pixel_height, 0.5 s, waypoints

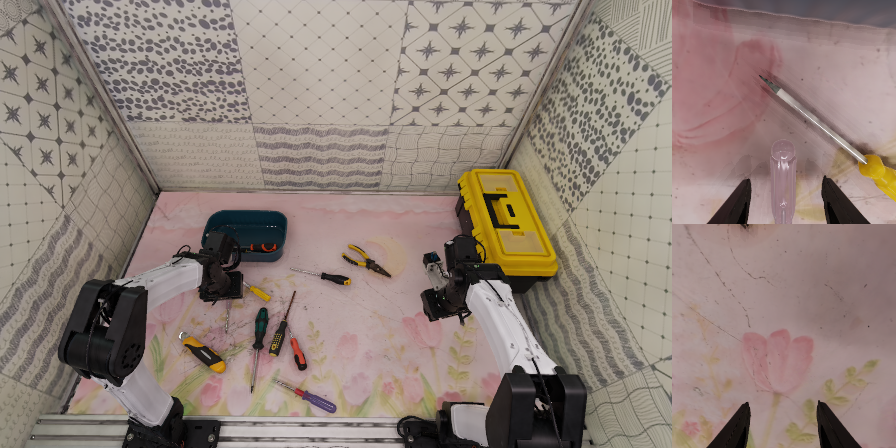R 255 789 376, -6 97 22, 97 0 25, 50. L -282 879 461, -1 96 26, 100 -2 9, 52. Camera 902, 1 78 63, 100 -1 0

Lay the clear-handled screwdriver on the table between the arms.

R437308113500500500501 L229298011494500502450
